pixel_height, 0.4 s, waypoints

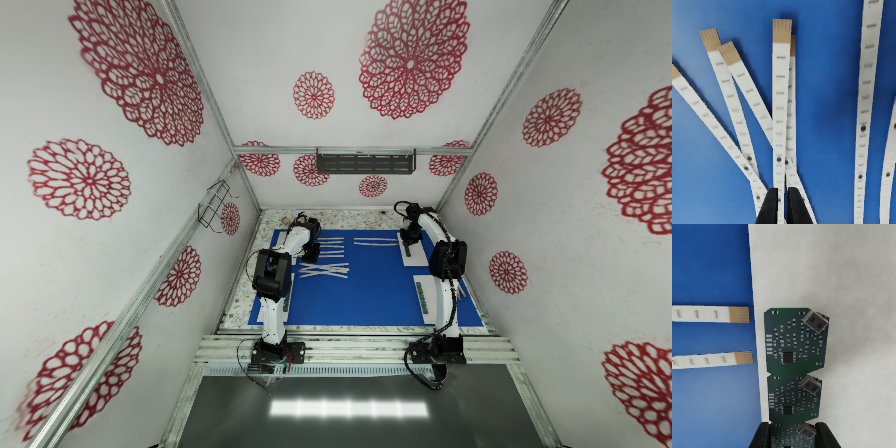R 375 829 576, 0 100 4, 100 0 -3, 23. L -107 818 464, 10 99 -2, 19 1 98, 6. Camera 881, 0 76 65, 100 0 0

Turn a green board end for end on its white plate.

R406244044498500500494 L316261072501500500518
